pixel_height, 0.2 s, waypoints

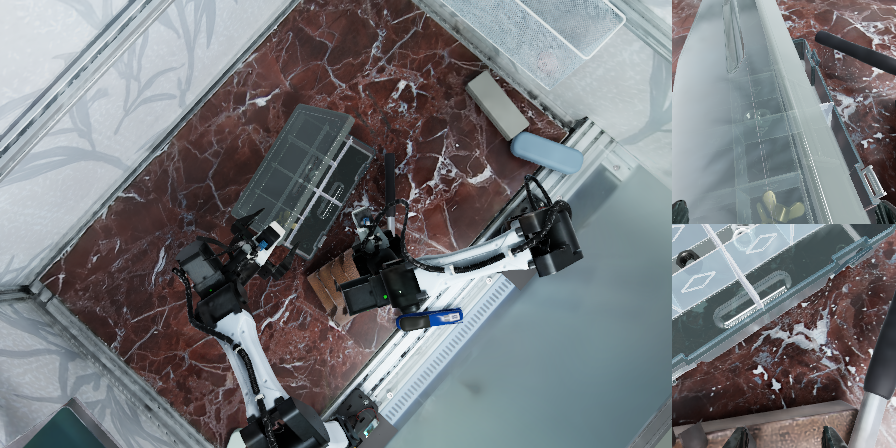R 63 1046 45, -25 81 53, 91 1 42, 36. L -125 1012 58, 56 49 67, 73 9 -68, 95. Camera 1157, 0 100 7, 100 0 0

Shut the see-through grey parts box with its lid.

R386245109498527497500 L285237126491505502499
